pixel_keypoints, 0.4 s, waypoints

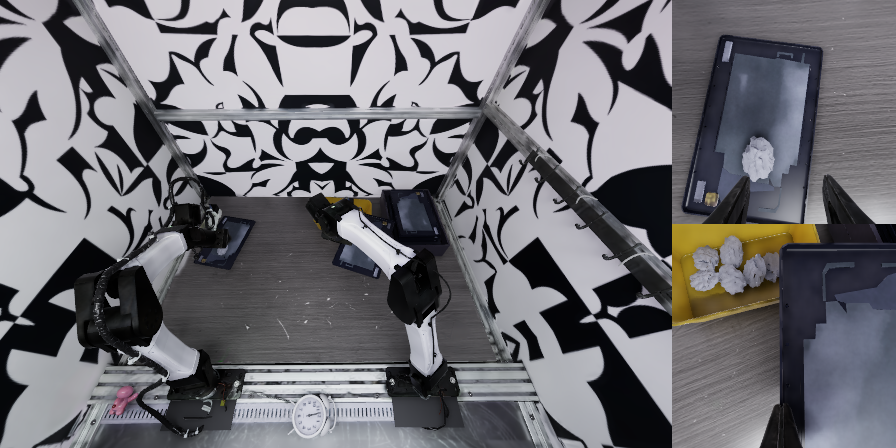R 26 39 791, 21 18 96, 94 25 -25, 2. L -424 54 846, 3 9 100, 100 4 -3, 54. Camera 801, 1 -62 -78

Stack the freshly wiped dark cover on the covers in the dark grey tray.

R547474577540485566544486572 L367520500397522500376521500
